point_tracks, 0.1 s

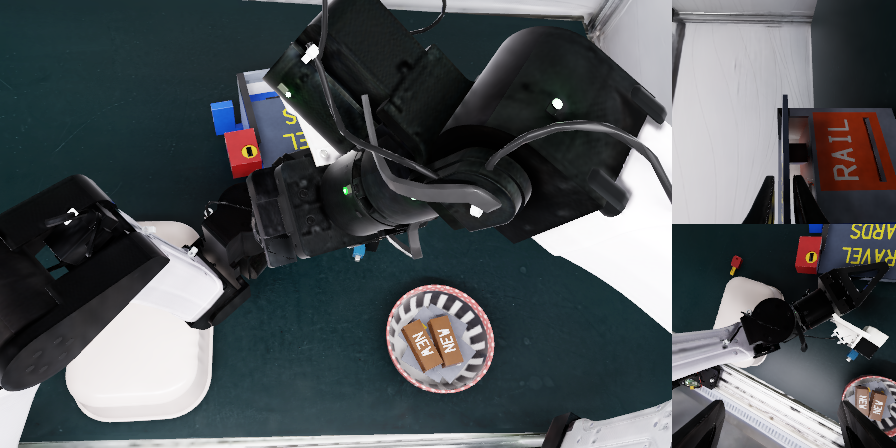R -23 -7 462, -44 15 89, 86 -22 46, 80. L -1 -92 707, 58 -71 41, -9 45 89, 12. Camera 714, 9 -43 -90
0: (381.8, 185.4, 0.356)
1: (252.5, 229.7, 0.439)
2: (358.7, 203.6, 0.485)
10: (276.8, 218.0, 0.657)
11: (334.1, 159.0, 0.721)
12: (336.3, 144.7, 0.692)

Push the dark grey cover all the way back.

0: (381.8, 185.7, 0.356)
1: (252.6, 229.9, 0.439)
2: (358.9, 203.8, 0.485)
10: (294.6, 228.4, 0.655)
11: (337.4, 160.1, 0.721)
12: (339.6, 146.5, 0.692)
